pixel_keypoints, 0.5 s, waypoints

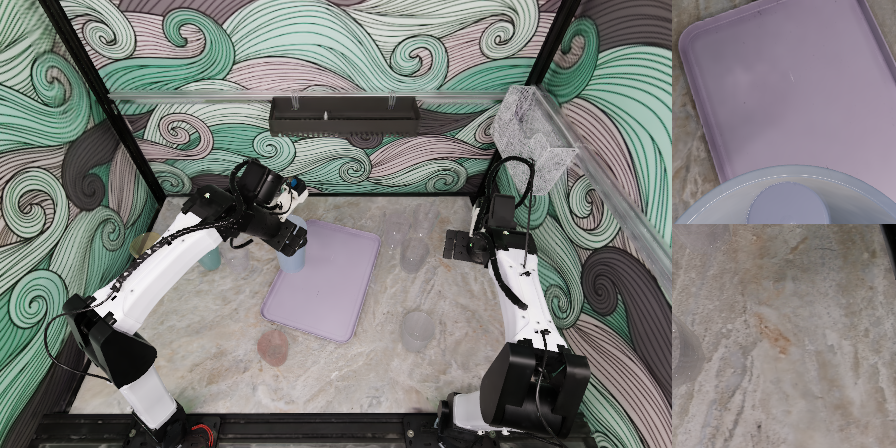R 326 63 830, 13 11 99, 98 15 -14, 96. L -107 20 774, 35 19 92, 79 48 -39, 81. Camera 877, -1 -65 -76

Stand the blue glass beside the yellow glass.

R647536500606533501659544499 L342446521392470538361456513
